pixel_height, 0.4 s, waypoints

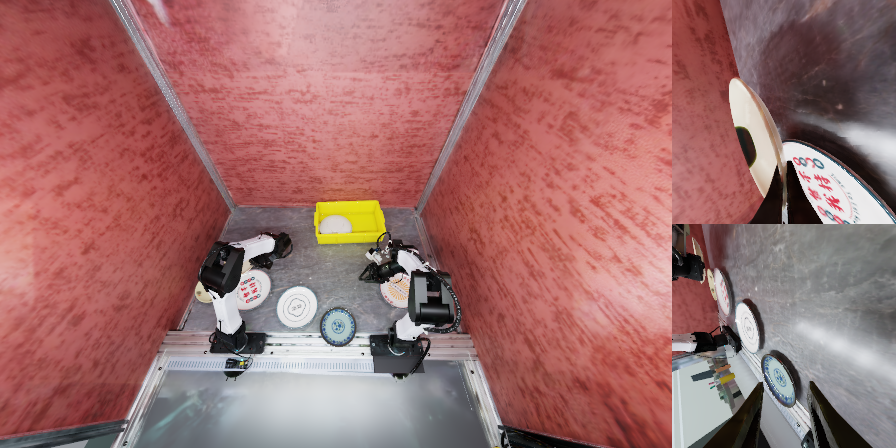R 129 815 358, -74 67 -6, 66 74 12, 38. L -379 849 449, -74 67 9, 66 74 -13, 5. Camera 924, 1 78 63, 100 -1 0

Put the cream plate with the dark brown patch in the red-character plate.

R363301095497487498499 L258275096504498498495
